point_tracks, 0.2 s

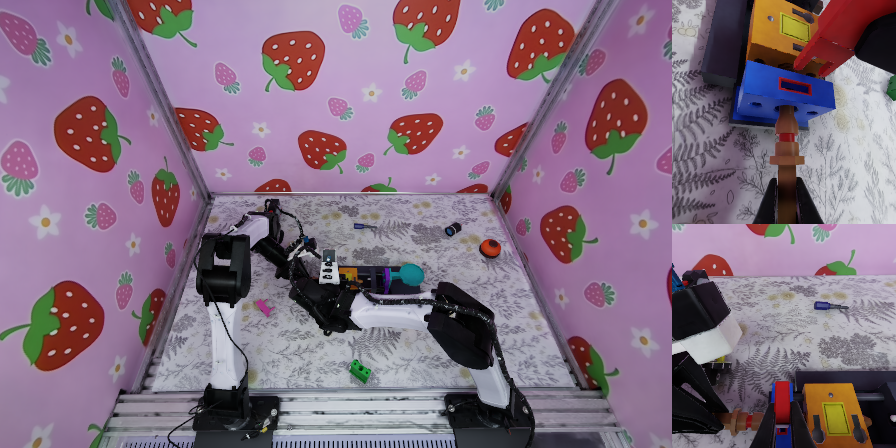R -17 136 875, 2 -43 90, 100 2 -1, 10. L -93 166 938, 69 64 33, -1 46 -89, 12. Camera 883, 0 -64 -77
0: (328.5, 298.7, 0.766)
1: (325.0, 271.4, 0.875)
2: (335.3, 271.6, 0.875)
10: (276.1, 254.1, 0.898)
11: (305.2, 281.4, 0.924)
12: (306.2, 274.9, 0.952)

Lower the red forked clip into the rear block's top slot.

0: (328.5, 298.7, 0.766)
1: (326.6, 271.4, 0.875)
2: (333.6, 271.6, 0.875)
10: (279.4, 254.6, 0.901)
11: (308.9, 280.1, 0.931)
12: (309.5, 276.0, 0.948)
